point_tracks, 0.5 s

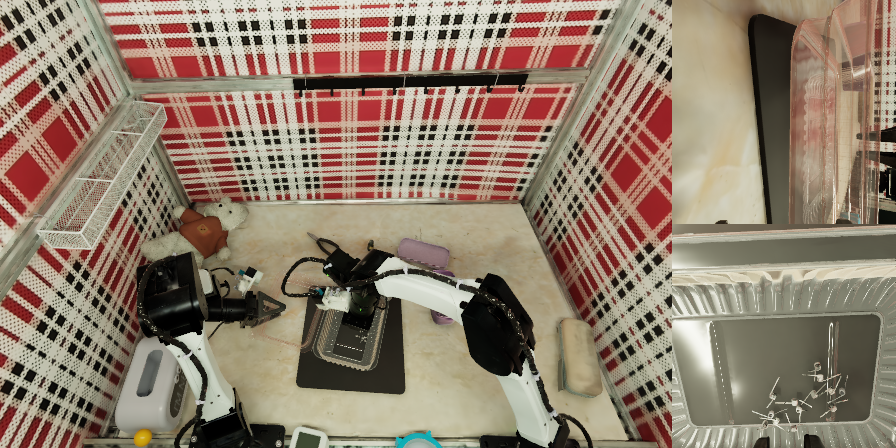R 52 244 892, -7 64 77, 31 -72 62, 17. L -152 226 940, 92 11 39, 38 -53 -76, 48. Camera 899, -3 -66 -75
0: (363.1, 299.5, 0.800)
1: (355.1, 329.4, 0.880)
2: (359.2, 316.2, 0.903)
10: (230.3, 309.7, 0.894)
11: (281.1, 306.1, 0.915)
12: (274.4, 315.0, 0.966)

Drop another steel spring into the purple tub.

0: (361.1, 304.7, 0.811)
1: (353.4, 334.0, 0.891)
2: (357.5, 320.7, 0.915)
10: (230.3, 309.8, 0.894)
11: (281.2, 306.1, 0.914)
12: (274.4, 315.1, 0.966)
